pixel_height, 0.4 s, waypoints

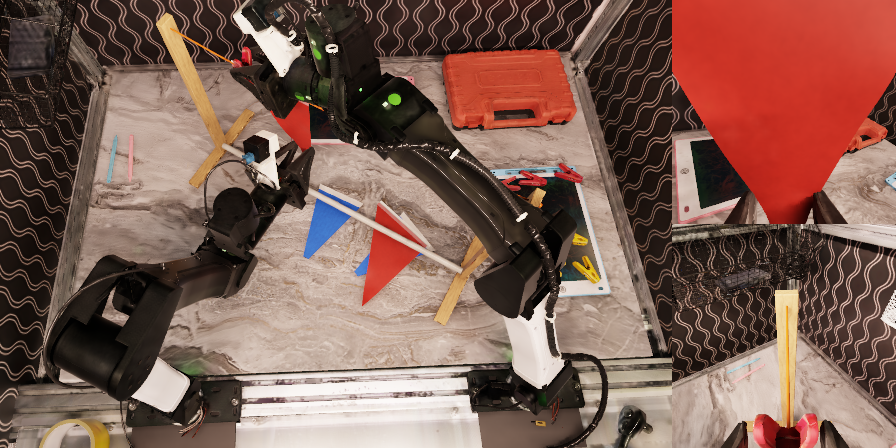R -131 512 447, -84 27 48, 50 2 87, 41. L -66 679 405, 51 0 86, 83 -25 -49, 34. Camera 866, -1 93 37, 100 1 0

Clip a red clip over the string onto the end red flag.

R245059364504501503501 L301152187500500500494
